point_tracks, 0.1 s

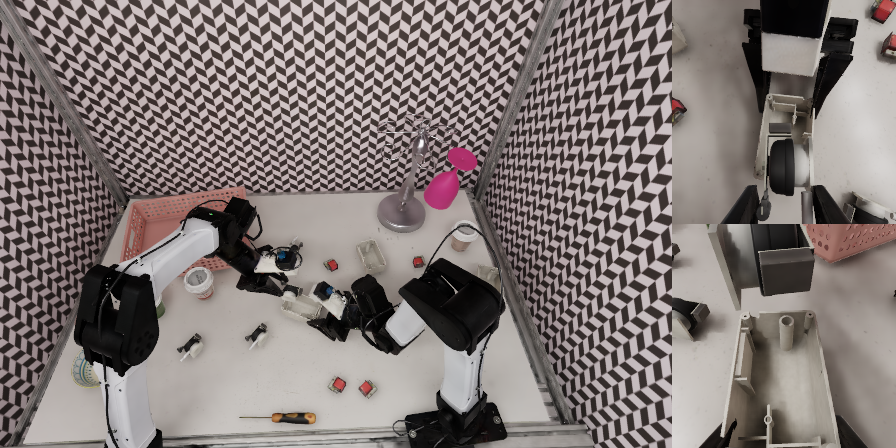R -48 220 922, -82 5 56, 36 -71 60, 56. L -128 143 867, 62 59 52, -22 76 -61, 31. Camera 874, 0 -65 -76
0: (358.4, 317.3, 0.855)
1: (310.4, 326.6, 0.899)
2: (322.5, 300.3, 0.945)
10: (242.0, 257.6, 0.804)
11: (277.2, 295.6, 0.851)
12: (284.1, 276.4, 0.882)

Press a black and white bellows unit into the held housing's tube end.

0: (358.4, 317.9, 0.854)
1: (314.2, 320.4, 0.913)
2: (319.9, 308.2, 0.934)
10: (249.9, 259.7, 0.829)
11: (284.0, 293.9, 0.879)
12: (287.4, 286.8, 0.891)
